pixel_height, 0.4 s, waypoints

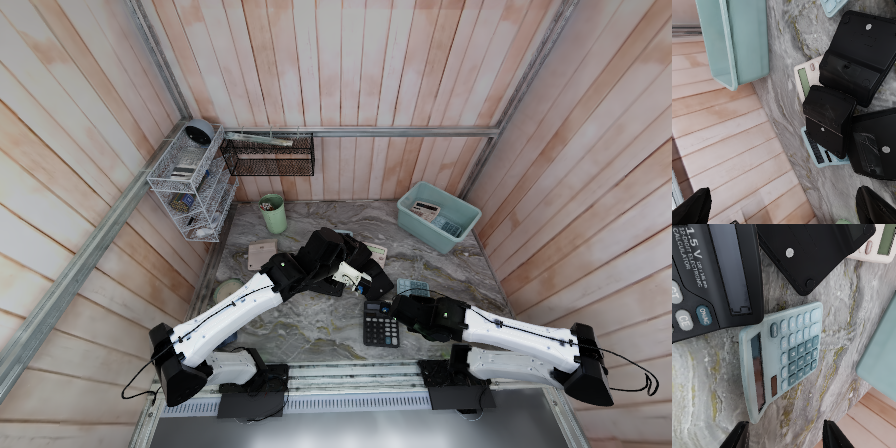R 250 769 293, 10 81 58, 15 -59 79, 42. L 34 609 374, 52 63 58, -44 78 -45, 86. Camera 893, 0 78 63, 100 0 0

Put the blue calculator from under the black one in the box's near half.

R406310057529498501501 L347257283500500500501
